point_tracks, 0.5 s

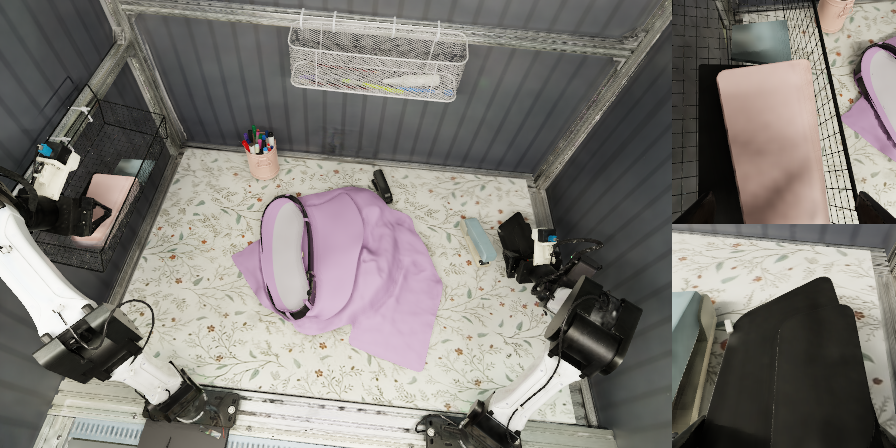R 496 76 1055, -12 -49 87, 99 -7 10, 84. L -469 -28 739, 16 -10 98, 97 18 -14, 78. Camera 971, 3 -53 -85
0: (547.9, 279.9, 0.951)
1: (503.1, 254.1, 1.049)
2: (539.8, 251.0, 1.060)
10: (25.9, 213.7, 0.621)
11: (108.8, 213.7, 0.732)
12: (62.3, 204.5, 0.746)

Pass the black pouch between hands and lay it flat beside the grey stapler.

0: (542.5, 286.8, 0.976)
1: (501.6, 261.0, 1.078)
2: (535.7, 259.1, 1.085)
10: (25.9, 213.7, 0.621)
11: (108.8, 213.6, 0.732)
12: (62.5, 204.5, 0.746)
